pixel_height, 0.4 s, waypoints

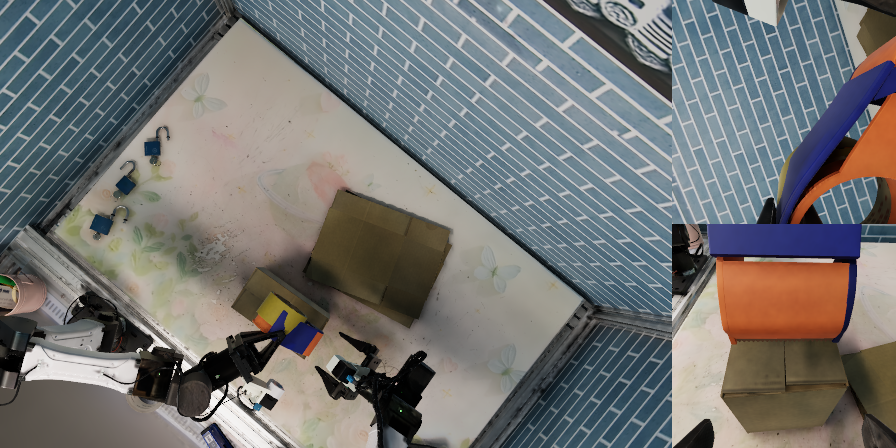R -6 1192 -183, -74 41 53, 58 -1 81, 82. L -109 1056 -129, 86 14 49, -26 95 18, 14. Camera 1355, 0 100 8, 100 0 0

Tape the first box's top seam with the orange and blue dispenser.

R332354163500500500501 L278336303499499497486
